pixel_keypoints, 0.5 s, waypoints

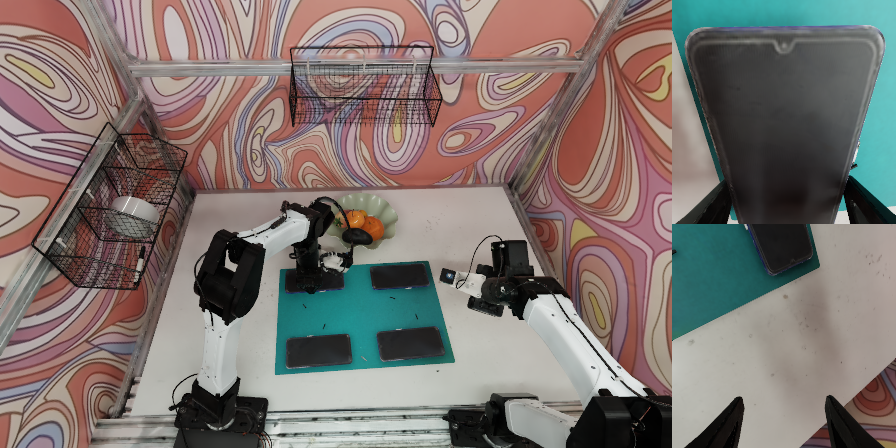R 346 162 842, 0 17 99, 31 -94 16, 59. L -69 152 959, 2 68 74, 7 73 -68, 76. Camera 888, -1 -62 -78

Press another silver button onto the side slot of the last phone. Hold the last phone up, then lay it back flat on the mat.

R662605506635630501643580506 L473543510476596523475560505
